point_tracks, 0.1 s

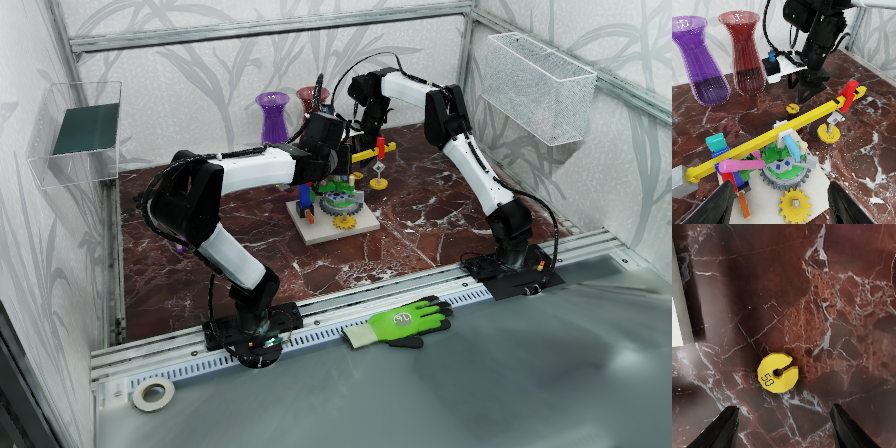R 69 -191 1593, -27 80 54, -25 -60 76, 60. L -12 -157 1260, 13 -23 96, 99 5 -12, 63. Camera 861, 0 -80 -60
0: (372.4, 120.5, 1.528)
1: (363.8, 165.0, 1.563)
2: (355.9, 150.9, 1.623)
10: (322.5, 161.8, 1.144)
11: (348.5, 156.0, 1.255)
12: (312.8, 154.7, 1.265)

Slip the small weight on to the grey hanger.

0: (372.7, 122.1, 1.530)
1: (365.0, 166.8, 1.562)
2: (356.7, 153.0, 1.625)
10: (318.1, 164.1, 1.135)
11: (348.0, 158.6, 1.242)
12: (312.2, 155.3, 1.256)
